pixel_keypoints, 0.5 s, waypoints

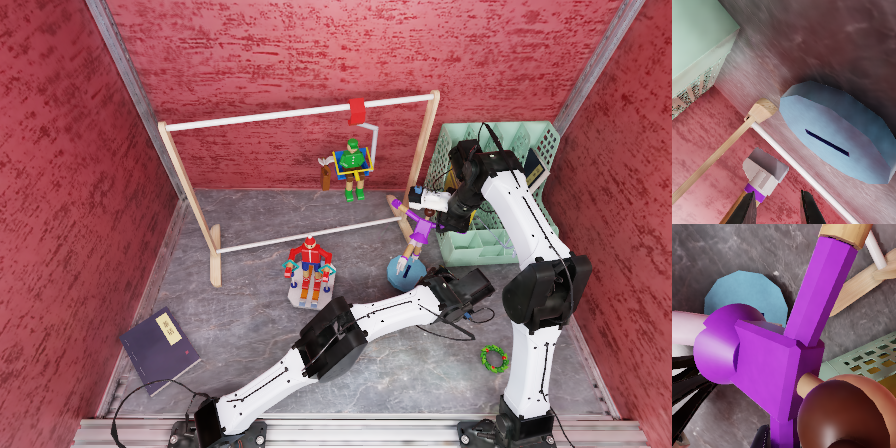R 263 5 882, -18 47 86, 33 -80 51, 14. L 241 136 929, 0 -24 97, -62 76 19, 26. Camera 890, 2 -63 -77

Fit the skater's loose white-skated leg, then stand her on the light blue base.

R621476526598521520600512514 L604607500586584499596569501
